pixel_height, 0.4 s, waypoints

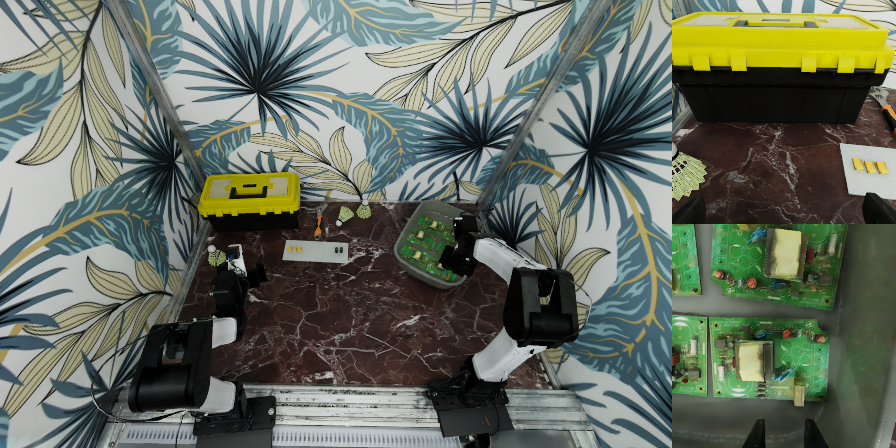R 393 817 478, 9 96 27, 87 5 -49, 24. L -273 754 464, -6 26 96, 100 -3 7, 91. Camera 887, 1 78 63, 100 -1 0

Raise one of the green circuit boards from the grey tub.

R450273035486502500501
